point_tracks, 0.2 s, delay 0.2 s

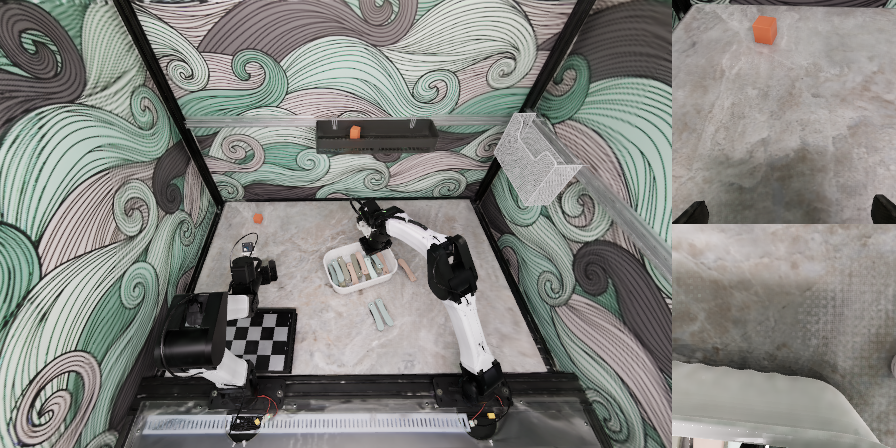R 129 101 1012, -9 48 87, 90 -34 28, 22. L -271 141 947, -9 -32 94, 99 -11 6, 93. Camera 876, -1 -64 -76
0: (378.0, 237.0, 0.907)
1: (365.9, 253.4, 1.006)
2: (375.6, 249.3, 1.018)
10: (251.1, 282.5, 0.834)
11: (274.4, 262.7, 0.951)
12: (241.7, 266.5, 0.944)

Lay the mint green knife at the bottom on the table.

0: (384.1, 231.2, 0.822)
1: (373.0, 248.5, 0.924)
2: (378.0, 246.3, 0.929)
